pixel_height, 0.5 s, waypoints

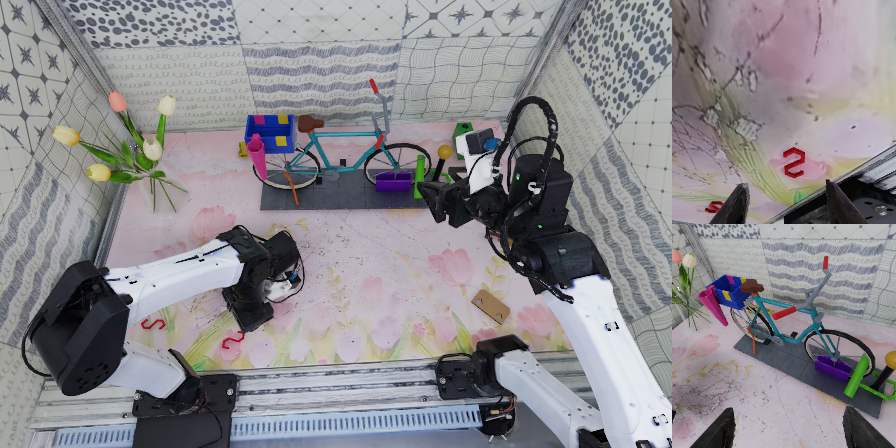R 176 537 410, -54 37 76, 84 15 53, 66. L -194 795 248, -21 97 -9, 54 4 -84, 47. Camera 858, -1 86 51, 100 1 0

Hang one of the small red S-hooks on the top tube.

R439181319499500500501 L240323068494500502501
